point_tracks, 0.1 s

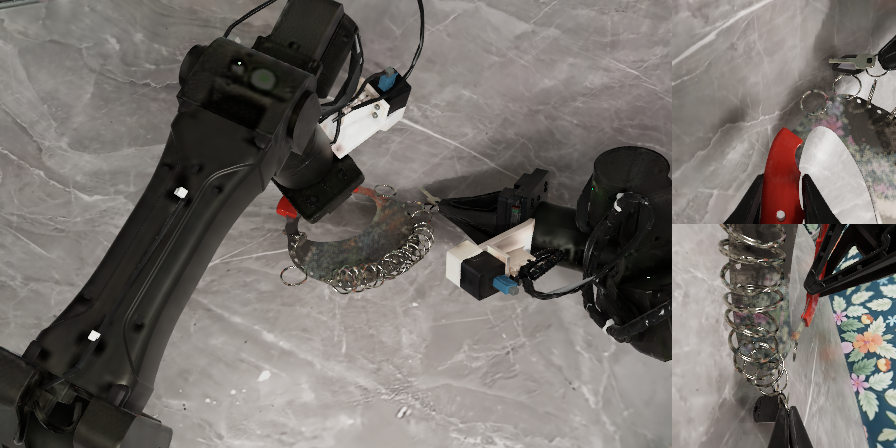R 121 -16 729, -84 -24 49, -5 -86 -51, 2. L -10 -39 707, 24 23 94, 61 73 -33, 29. Camera 754, 0 -31 -95
0: (568.1, 237.1, 0.670)
1: (452.2, 217.6, 0.735)
2: (452.9, 199.1, 0.723)
10: (290.3, 145.9, 0.594)
11: (340.7, 202.7, 0.699)
12: (311.5, 168.3, 0.715)

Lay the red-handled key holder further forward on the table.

0: (568.3, 237.2, 0.670)
1: (452.3, 216.7, 0.734)
2: (452.9, 199.9, 0.724)
10: (290.3, 145.9, 0.594)
11: (331.9, 192.4, 0.704)
12: (320.0, 178.3, 0.710)
